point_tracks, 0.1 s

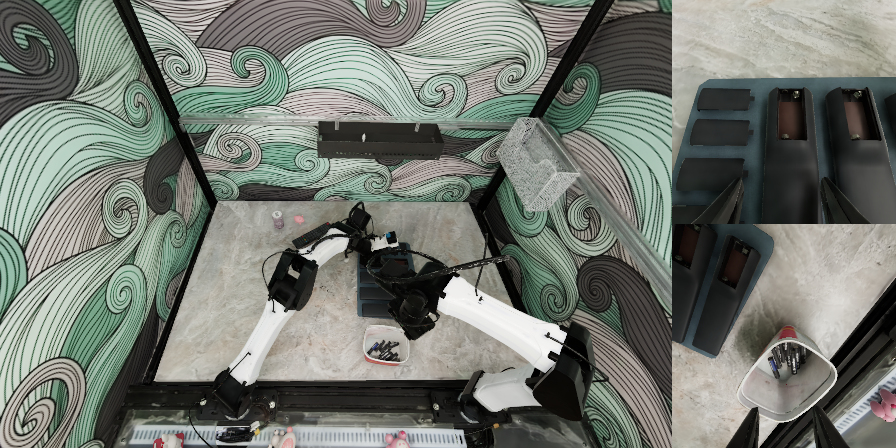R 178 267 751, 0 62 78, 50 68 -54, 39. L 168 122 1031, 73 45 52, -2 77 -64, 53. Camera 901, 2 -64 -77
0: (414.4, 308.2, 0.657)
1: (397.5, 316.8, 0.766)
2: (411.7, 336.3, 0.735)
10: (360.0, 244.5, 0.969)
11: (383.8, 267.0, 1.008)
12: (382.0, 249.7, 1.055)

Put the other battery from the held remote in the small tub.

0: (424.8, 298.1, 0.672)
1: (409.0, 308.2, 0.782)
2: (420.9, 328.7, 0.746)
10: (360.7, 241.9, 0.960)
11: (384.6, 264.9, 0.998)
12: (382.9, 248.1, 1.045)
